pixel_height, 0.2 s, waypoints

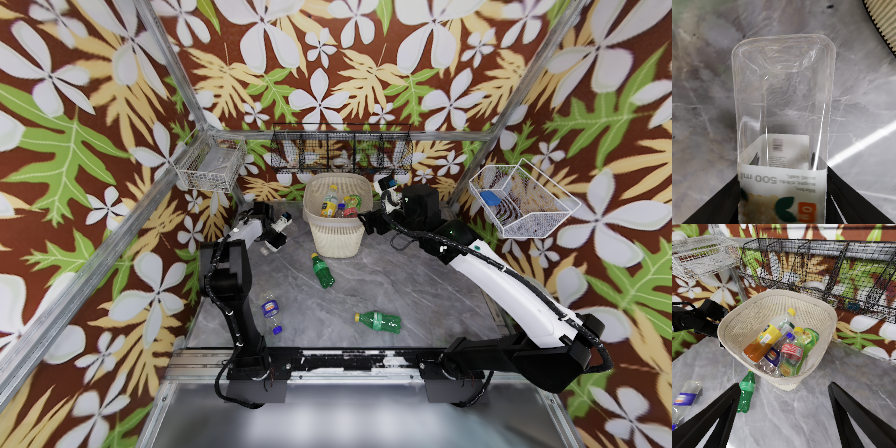R 111 450 414, -50 45 74, 84 6 54, 90. L -255 751 514, 12 92 36, 80 12 -59, 56. Camera 797, 0 78 63, 100 0 0

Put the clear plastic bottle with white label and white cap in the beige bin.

R376228314489484489505 L276230119511494499459
